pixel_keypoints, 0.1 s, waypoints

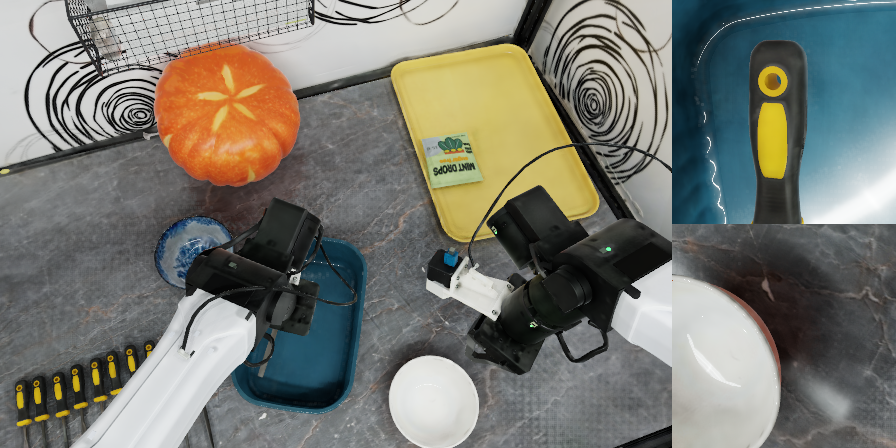R 179 149 629, -28 50 82, 58 -59 57, 26. L -73 109 697, 3 20 98, 97 23 -8, 5. Camera 754, 0 -43 -90

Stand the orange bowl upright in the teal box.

R703625501635700498652657502 L429606443455611454440606454
